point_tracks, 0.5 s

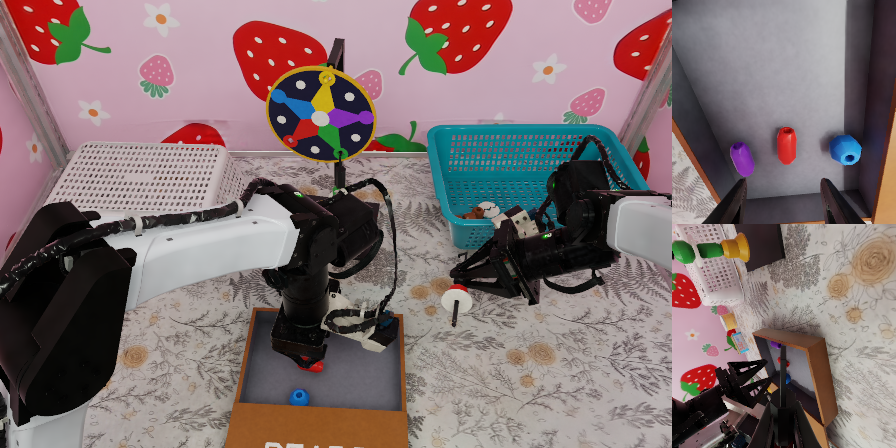R 176 72 733, -79 28 55, 53 76 37, 14. L -36 164 727, 1 68 73, -23 71 -66, 53. Camera 714, 0 -69 -73
0: (550.7, 253.9, 0.668)
1: (457.6, 266.7, 0.727)
2: (468.5, 284.7, 0.740)
10: (305.3, 291.9, 0.639)
11: (302.8, 367.0, 0.703)
12: (316.7, 321.1, 0.751)

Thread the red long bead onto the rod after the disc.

0: (550.7, 253.9, 0.668)
1: (459.9, 270.6, 0.730)
2: (466.3, 281.0, 0.737)
10: (304.2, 292.8, 0.638)
11: (300.8, 368.4, 0.701)
12: (314.9, 322.9, 0.750)
